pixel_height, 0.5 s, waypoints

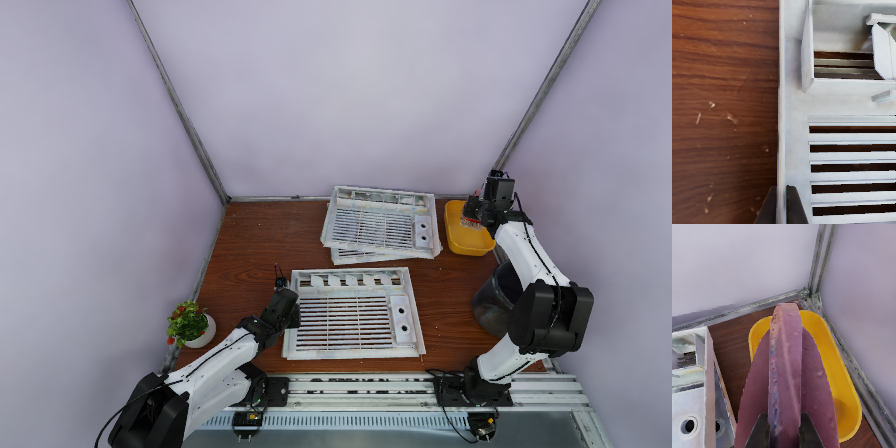R 447 646 592, 28 61 74, 94 -1 -35, 18. L -167 850 335, 7 81 58, 100 -9 1, 5. Camera 891, -2 78 63, 100 2 0

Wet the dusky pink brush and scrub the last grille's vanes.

R480202208512498499482 L290310041500500500495
